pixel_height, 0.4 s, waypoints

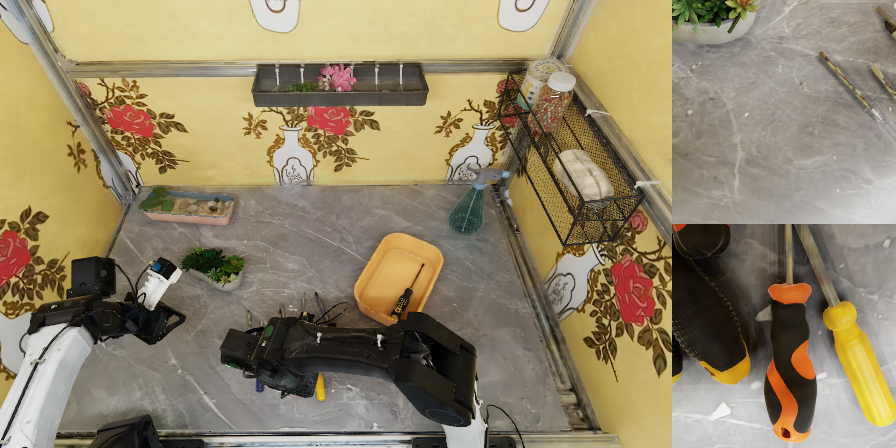R -88 817 263, 5 99 16, 97 0 -25, 34. L -339 737 364, 37 82 43, 86 -13 -50, 31. Camera 889, -1 77 63, 100 1 0

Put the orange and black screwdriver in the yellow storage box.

R298381054499499500499 L174316151500500500501
